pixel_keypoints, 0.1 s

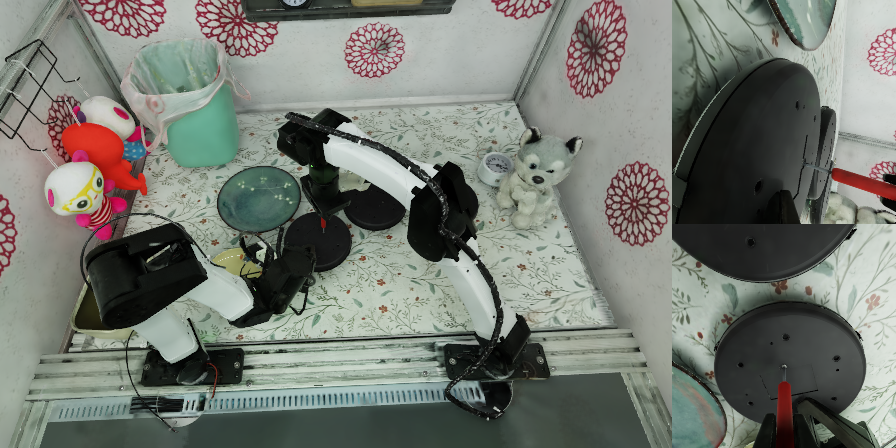R -23 -24 875, 0 54 84, 50 73 -47, 9. L -60 58 903, 31 -47 83, 17 -83 -54, 0. Camera 832, -2 -55 -84

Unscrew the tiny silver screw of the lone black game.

R485435497484483493491490502 L452586502473537504472547503
